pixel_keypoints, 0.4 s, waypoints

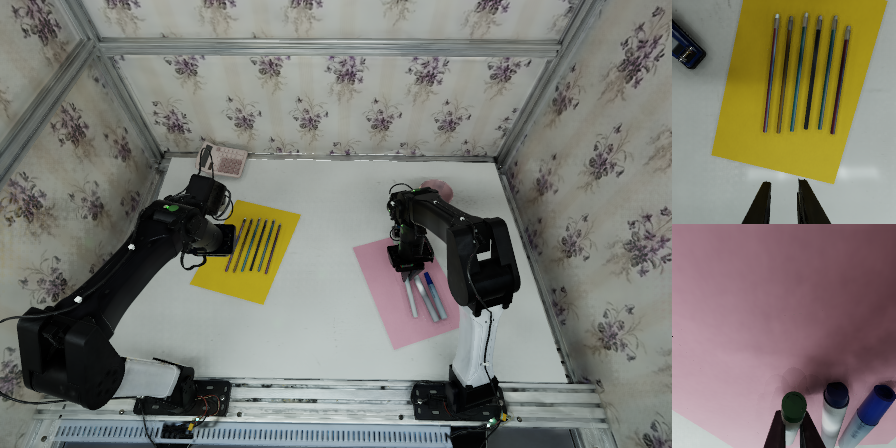R 185 137 926, 4 76 65, 99 -12 8, 8. L -265 52 829, 0 24 97, 100 2 -1, 15. Camera 868, 1 -57 -82

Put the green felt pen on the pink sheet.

R574528500563580499577577500 L369517500396533500378533500
